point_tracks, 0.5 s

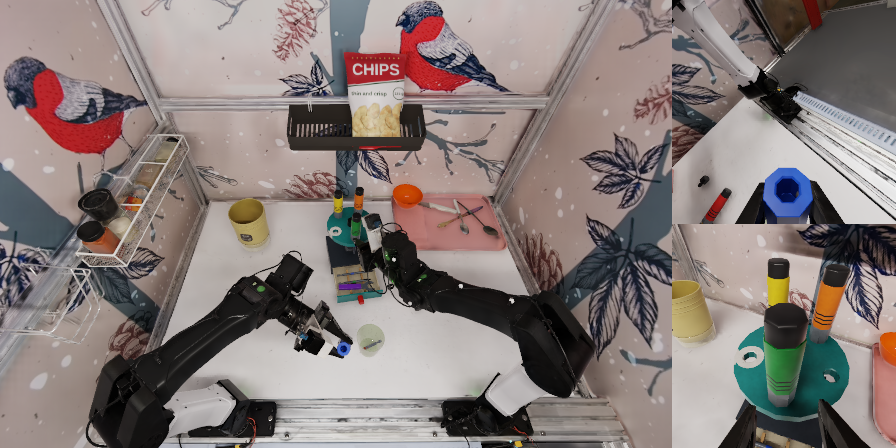R 77 40 855, -42 -43 80, 89 -38 26, 42. L 15 256 652, 83 56 3, -55 83 -8, 26. Camera 885, 0 -65 -76
0: (388.1, 261.8, 0.759)
1: (354.1, 243.1, 0.847)
2: (373.5, 234.2, 0.863)
10: (295.3, 314.9, 0.649)
11: (336.9, 355.8, 0.650)
12: (349.0, 337.0, 0.653)

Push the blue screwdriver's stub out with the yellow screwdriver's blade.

0: (388.2, 257.3, 0.753)
1: (353.2, 237.1, 0.836)
2: (372.9, 228.1, 0.852)
10: (295.3, 314.9, 0.649)
11: (340.4, 350.5, 0.651)
12: (345.6, 342.3, 0.652)
